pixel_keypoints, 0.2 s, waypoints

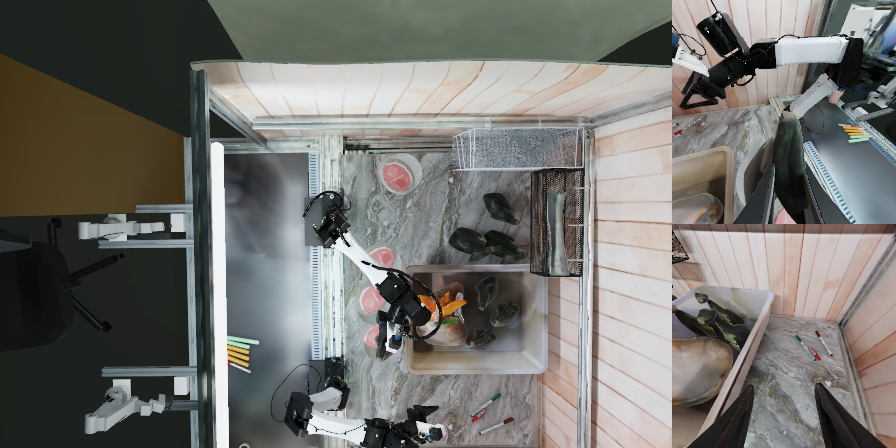R 331 635 1776, 89 -18 43, 19 98 4, 60. L 147 370 1682, -34 87 36, -94 -32 -12, 24. Camera 2020, -1 3 -100

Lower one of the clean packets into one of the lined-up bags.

R570806500598770500602805500 L560629504543674505549677503
